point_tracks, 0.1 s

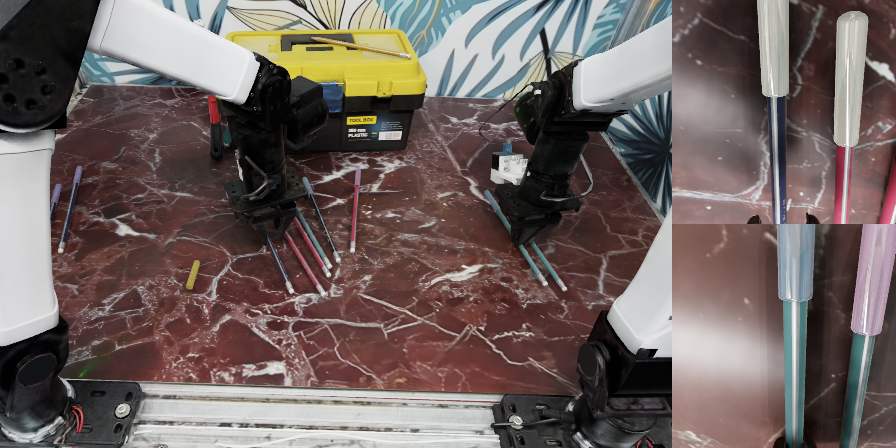R 283 22 722, -2 71 70, 98 -13 16, 6. L -96 15 696, -1 72 70, 92 -27 30, 18. Camera 534, 3 -71 -70
0: (546.2, 177.0, 0.638)
1: (512.2, 239.3, 0.720)
2: (527.6, 237.0, 0.724)
10: (263.7, 169.4, 0.612)
11: (283.5, 230.5, 0.701)
12: (258.7, 237.6, 0.690)

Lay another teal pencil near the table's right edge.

0: (546.9, 180.6, 0.638)
1: (514.2, 242.3, 0.720)
2: (525.9, 240.4, 0.723)
10: (264.2, 171.3, 0.615)
11: (282.0, 232.2, 0.704)
12: (257.5, 239.0, 0.692)
